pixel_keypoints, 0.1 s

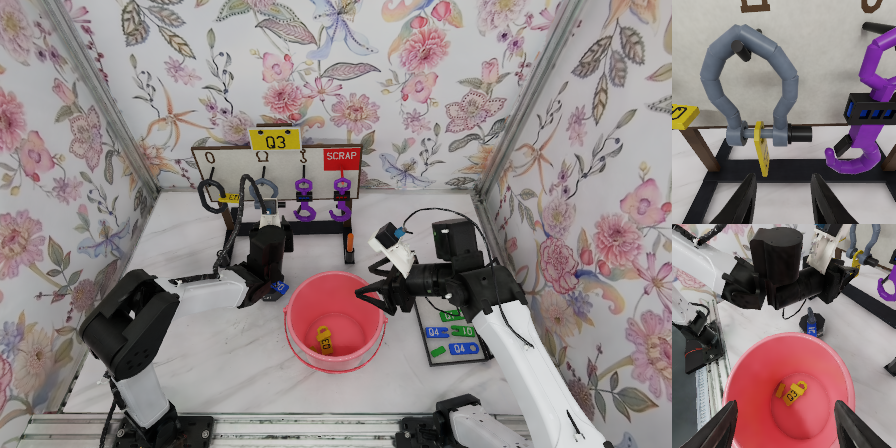R 64 110 669, -83 11 54, 42 -52 75, 69. L -160 -9 901, -7 -63 78, 100 -1 8, 42. Camera 880, 1 -64 -77

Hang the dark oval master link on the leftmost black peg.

R594584500523611496541563503 L417539491436488488410488488
